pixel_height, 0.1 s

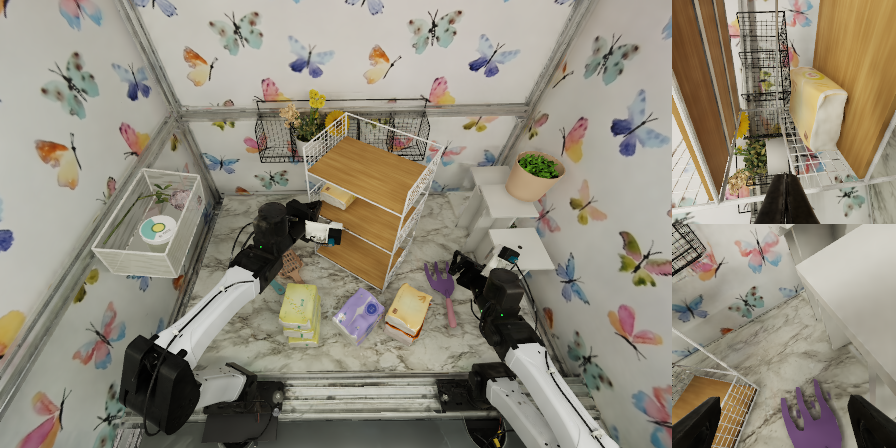R 374 682 418, 10 32 94, 88 41 -24, 89. L -54 546 510, 50 16 85, -8 99 -14, 0. Camera 878, -1 77 63, 100 1 0

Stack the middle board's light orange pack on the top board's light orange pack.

R471262196 L325197330503502498501
